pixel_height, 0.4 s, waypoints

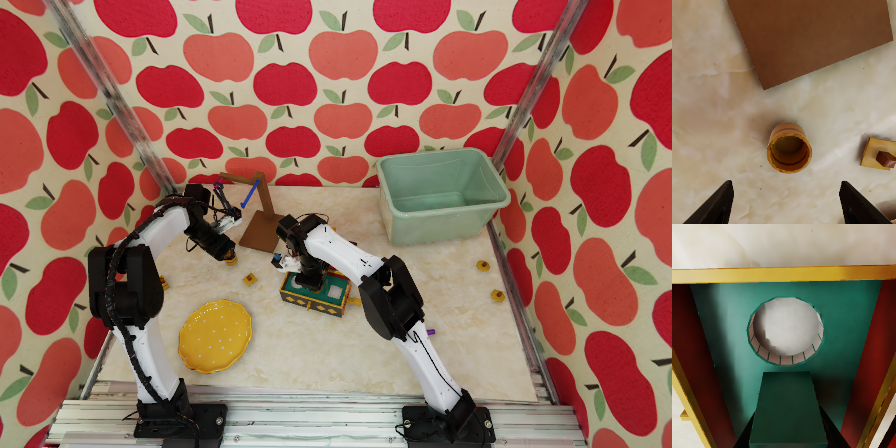R -67 819 416, 2 100 -1, 31 0 95, 37. L -351 811 525, 12 98 17, 81 0 -58, 73. Camera 885, -1 79 61, 100 1 0

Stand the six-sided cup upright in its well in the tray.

R316284065499500499514 L227251053512507493501
